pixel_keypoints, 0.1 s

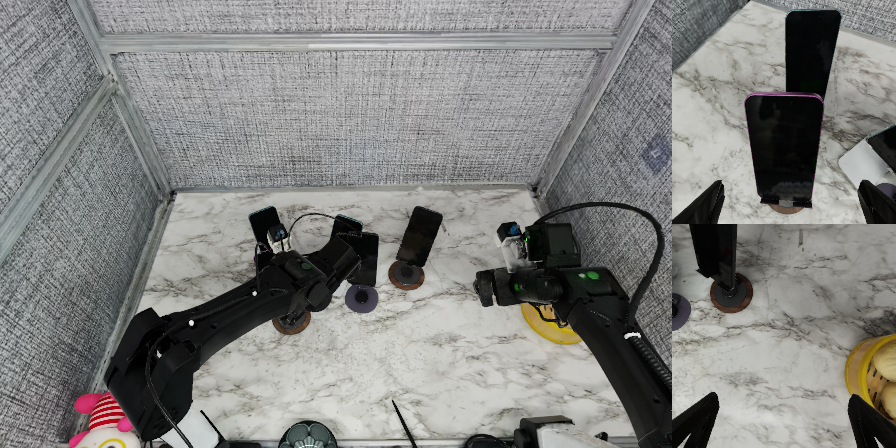R 332 120 811, -9 12 99, 98 -14 11, 92. L -108 105 842, -39 -7 92, 87 -36 35, 92. Camera 896, -1 -64 -77

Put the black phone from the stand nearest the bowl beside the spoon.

R697591500636594500688581500 L459591518471555513423585526
